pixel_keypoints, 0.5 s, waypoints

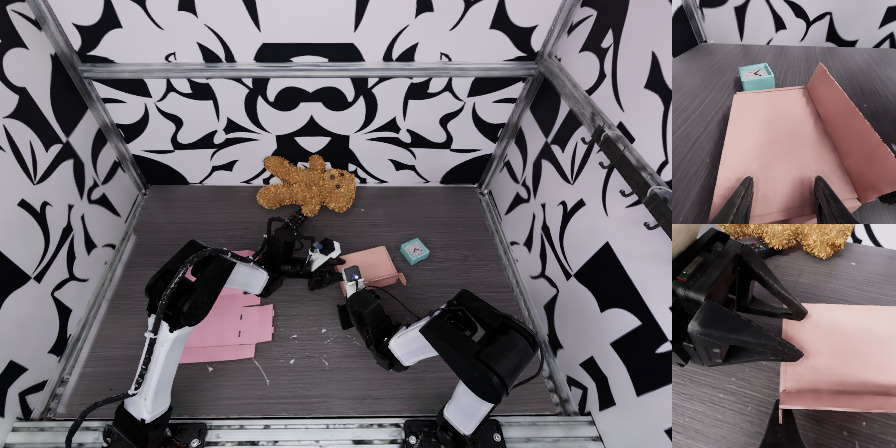R 33 177 916, -28 -32 91, 94 -26 20, 0. L 16 121 962, 94 9 34, 14 78 -61, 45. Camera 878, 1 -63 -78

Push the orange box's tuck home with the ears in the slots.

R531645498511608500516606498 L461569506506587509503561506
